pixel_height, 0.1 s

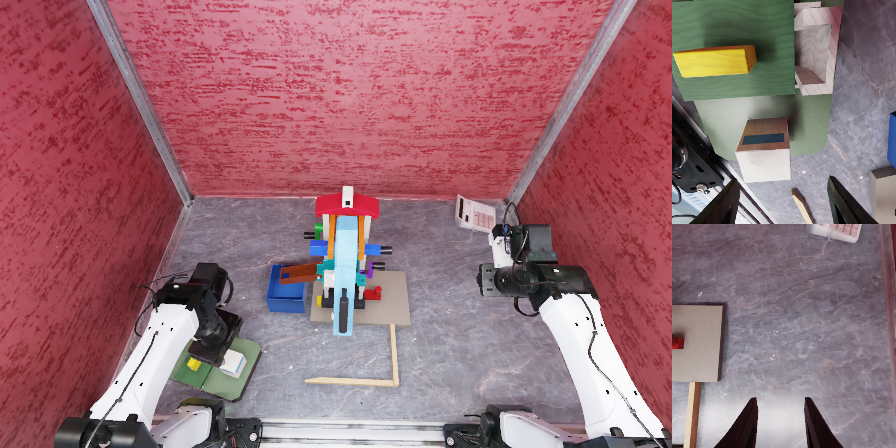R 351 673 404, 1 85 52, 100 0 -2, 33. L -244 779 287, 8 100 2, 33 -4 94, 64. Camera 898, 0 76 65, 100 -1 0

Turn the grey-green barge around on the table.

R489280225500500500499 L226355115495498499501
